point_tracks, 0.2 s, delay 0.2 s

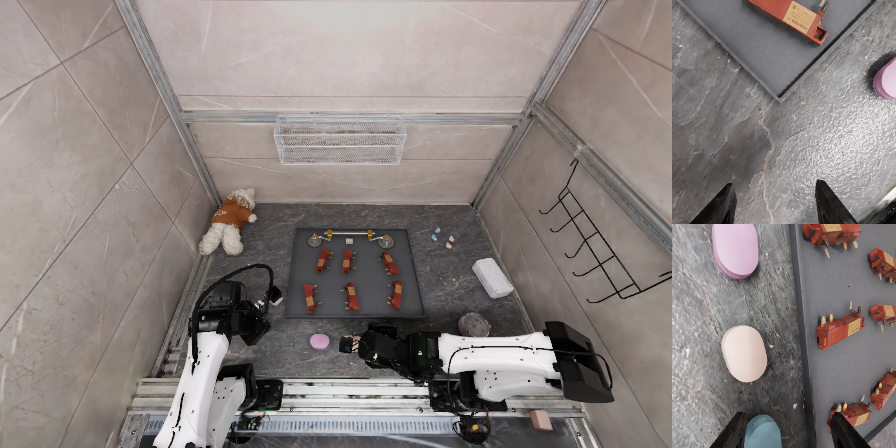R 94 320 770, -32 10 94, 11 -98 14, 56. L -214 285 793, 26 31 91, 70 59 -40, 52. Camera 902, 1 -64 -77
0: (390.7, 351.6, 0.657)
1: (367.8, 351.0, 0.765)
2: (370.4, 323.1, 0.776)
10: (238.6, 322.7, 0.684)
11: (270.2, 331.1, 0.779)
12: (255.5, 313.1, 0.808)

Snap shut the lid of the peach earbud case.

done
